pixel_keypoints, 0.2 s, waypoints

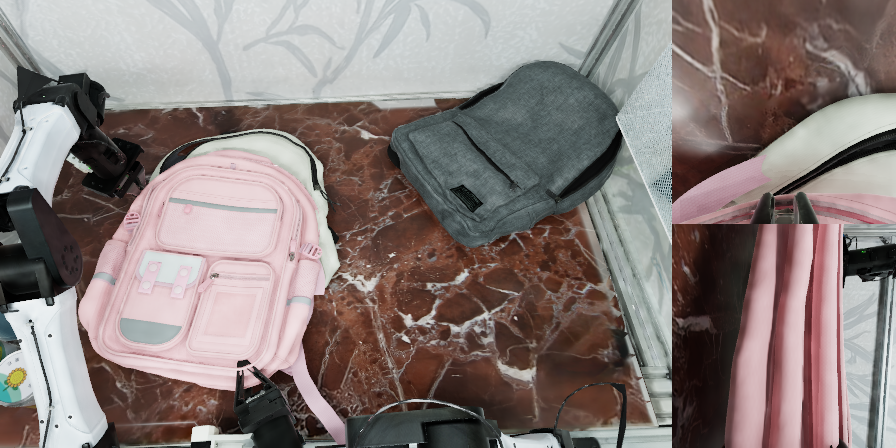R -133 226 706, -46 -70 54, -8 -57 -81, 41. L -375 -65 877, 15 42 89, 40 -85 34, 11. Camera 789, -2 -48 -87

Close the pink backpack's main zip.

R444833500415723478412717524 L272389506314433504306448507
